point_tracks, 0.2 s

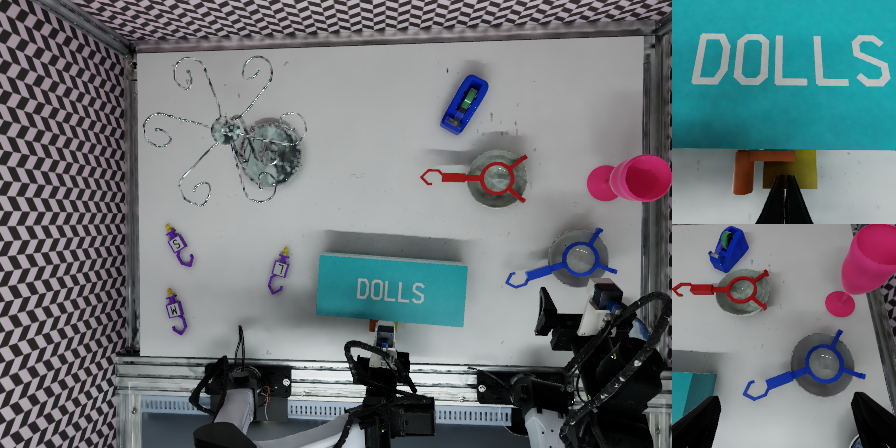R 405 121 822, 7 -71 70, 100 0 -10, 93. L 102 227 995, 14 -66 74, 99 7 -12, 0. Camera 1071, -10 2 -99
0: (595.8, 359.4, 0.739)
1: (539.8, 294.7, 0.828)
2: (609.3, 295.8, 0.817)
10: (381.5, 387.5, 0.907)
11: (390.4, 334.7, 0.994)
12: (380.6, 333.8, 0.997)

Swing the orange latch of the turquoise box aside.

0: (595.8, 359.4, 0.739)
1: (539.7, 294.7, 0.828)
2: (609.4, 295.8, 0.817)
10: (372.0, 384.6, 0.912)
11: (381.2, 332.7, 1.000)
12: (371.4, 331.7, 1.002)
